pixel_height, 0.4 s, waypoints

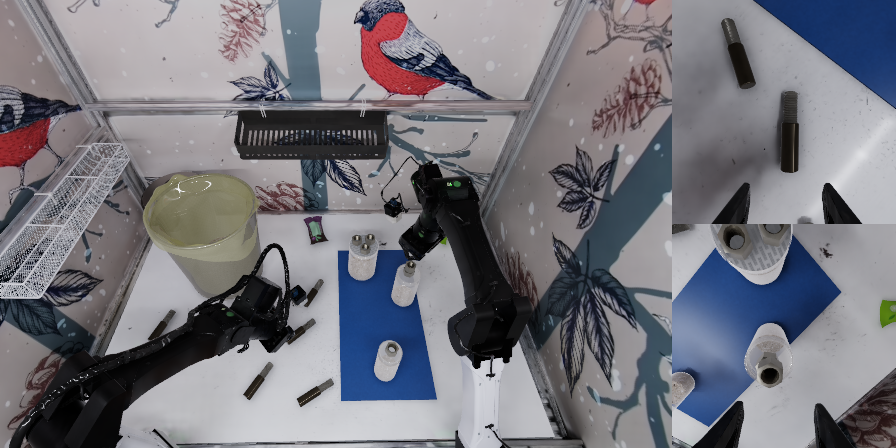R 198 671 516, -5 98 20, 73 -10 68, 51. L -125 803 374, 34 87 36, 66 5 -75, 50. Camera 894, 0 75 67, 100 0 0

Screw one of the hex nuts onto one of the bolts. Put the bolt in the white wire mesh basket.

R415252225498498501499 L285328091500500500498
